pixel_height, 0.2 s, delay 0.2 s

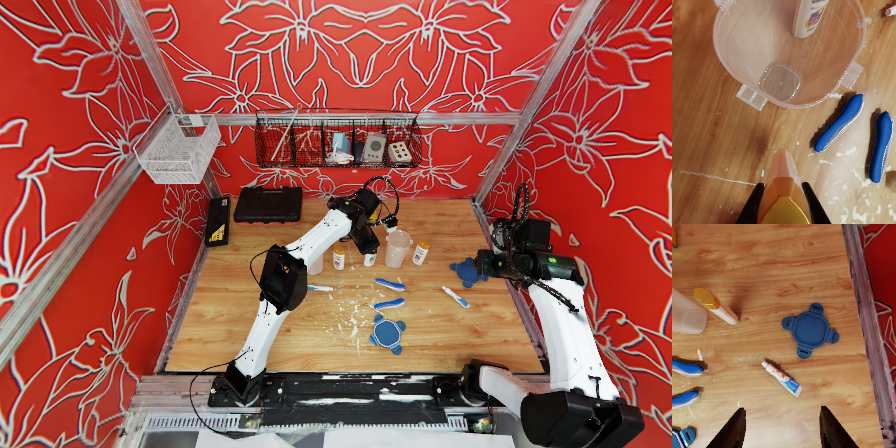R 413 642 400, 6 83 56, 99 0 -11, 51. L 118 745 522, 41 90 11, 36 -5 -93, 24. Camera 873, 0 76 65, 100 0 0

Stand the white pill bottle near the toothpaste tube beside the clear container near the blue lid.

R486263232500500500501 L372245097508489495490
